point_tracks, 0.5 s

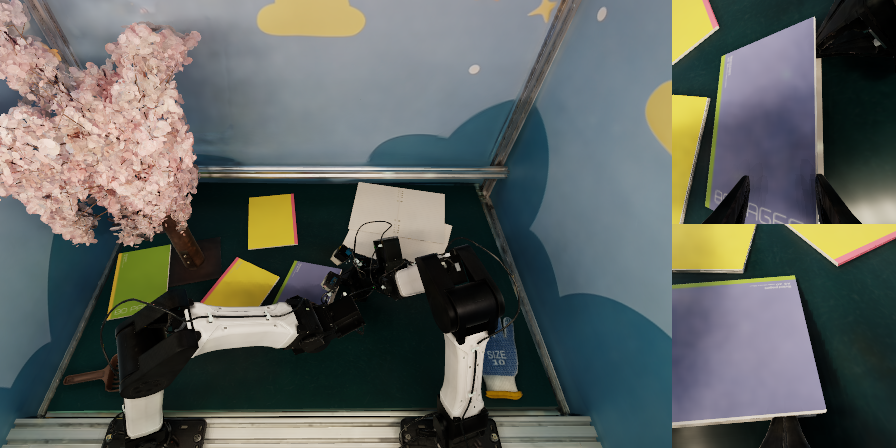R 13 154 994, -75 13 65, 41 -68 61, 0. L -55 215 879, -7 -1 100, 90 43 6, 49. Camera 885, 1 -63 -78
0: (376.6, 278.8, 0.916)
1: (339.2, 282.9, 0.988)
2: (342.2, 277.3, 1.000)
10: (313.7, 327.0, 0.760)
11: (326.3, 318.3, 0.881)
12: (300.6, 306.5, 0.877)

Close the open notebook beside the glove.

0: (385.8, 276.0, 0.895)
1: (346.1, 279.3, 0.965)
2: (348.8, 273.4, 0.976)
10: (311.2, 329.5, 0.745)
11: (321.9, 321.3, 0.868)
12: (295.8, 309.3, 0.861)
